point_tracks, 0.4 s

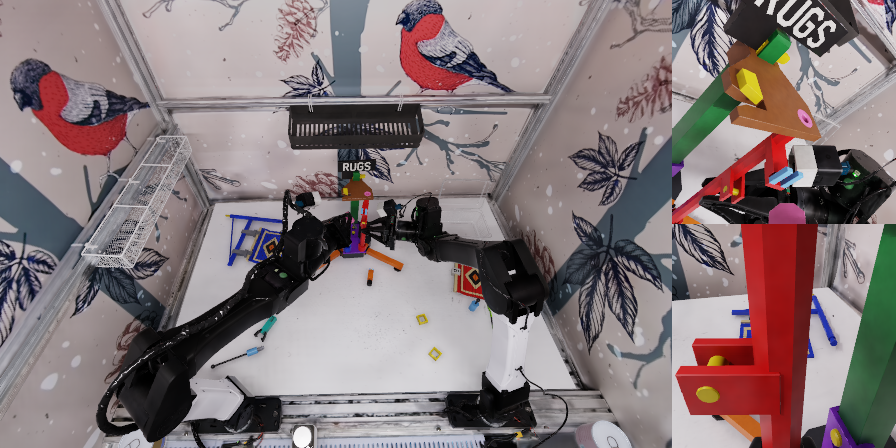R 90 14 905, -96 -6 27, 22 -75 62, 13. L 23 -13 738, 50 -54 67, 68 -24 -70, 14. Camera 876, -1 -65 -76
0: (407.4, 231.5, 0.873)
1: (365.3, 233.2, 0.894)
2: (367.0, 224.6, 0.915)
10: (318.7, 247.9, 0.657)
11: (350.2, 216.7, 0.726)
12: (340.4, 220.2, 0.750)

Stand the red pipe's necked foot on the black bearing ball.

0: (407.4, 231.5, 0.873)
1: (365.6, 231.4, 0.899)
2: (366.7, 226.3, 0.911)
10: (339.5, 227.0, 0.617)
11: (354.1, 193.9, 0.704)
12: (346.1, 195.5, 0.711)
